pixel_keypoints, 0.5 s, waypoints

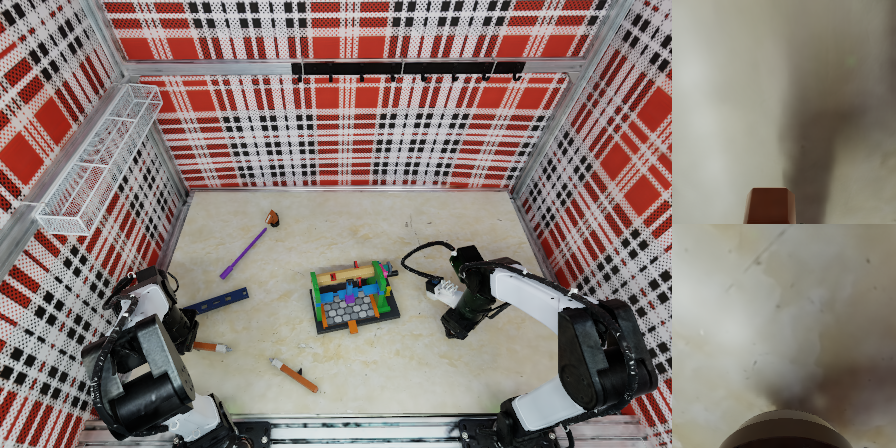R 303 256 879, -6 66 75, 75 -47 47, 55. L -355 291 849, 0 64 77, 6 -77 63, 14. Camera 886, 0 -64 -77

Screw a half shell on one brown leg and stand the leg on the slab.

R612619350575650383579630369 L369643460408659454407671466
